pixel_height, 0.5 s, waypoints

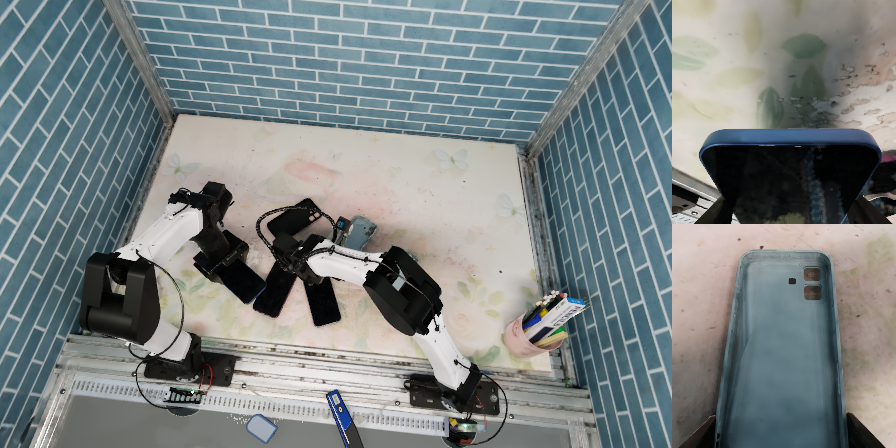R 35 969 443, 42 73 54, 84 -9 -53, 74. L -234 916 373, 17 97 -16, 65 1 76, 71. Camera 988, 2 88 48, 100 -2 0

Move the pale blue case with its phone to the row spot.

R340243066512462512489 L231270073500500500490
